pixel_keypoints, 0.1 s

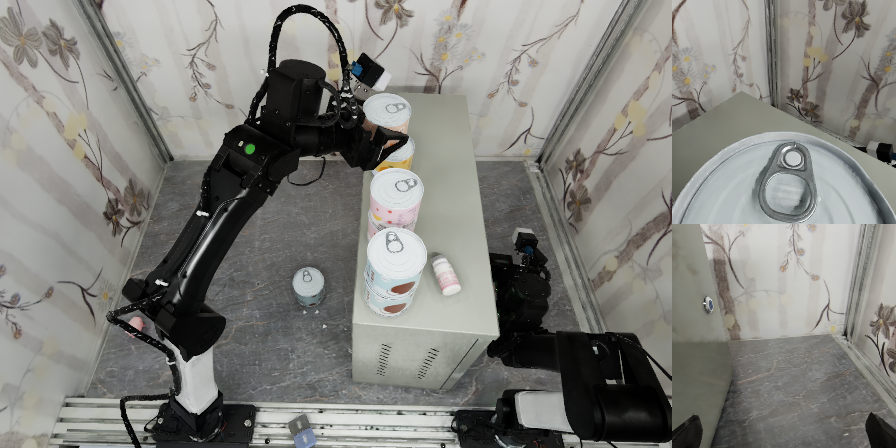R 371 39 885, 15 -77 62, 99 12 -8, 94. L 82 -160 655, 84 -21 50, 48 71 -51, 75. Camera 926, -2 -56 -83

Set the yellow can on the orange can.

R673597500641522500693531500 L502361521574372530547332516
